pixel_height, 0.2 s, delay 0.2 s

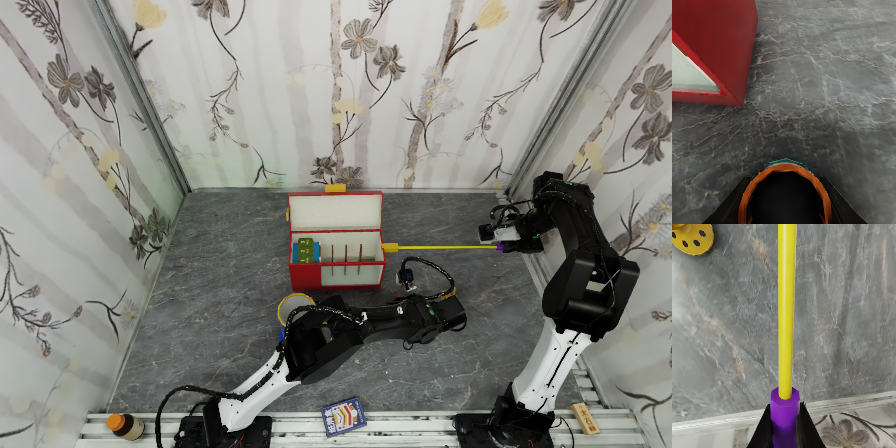R 471 754 541, -11 98 16, -2 -16 99, 15. L 186 869 419, -8 76 65, 99 0 12, 51. Camera 891, 1 77 63, 100 -1 0

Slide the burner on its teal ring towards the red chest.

R507247137500500500485 L396308027502496500494
